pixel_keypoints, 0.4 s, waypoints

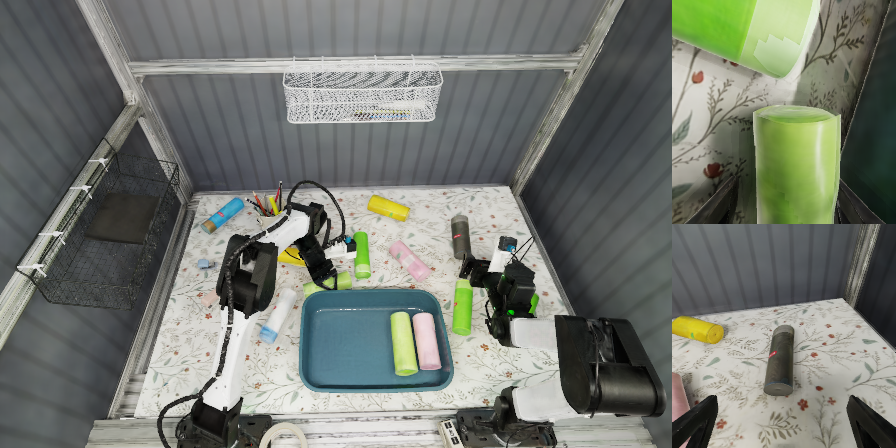R 390 84 908, 7 -57 82, 99 11 -1, 97. L -18 165 983, 40 77 50, 30 40 -87, 65. Camera 893, -2 -63 -78

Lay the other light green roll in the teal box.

R662597500 L479541494500598500493576492
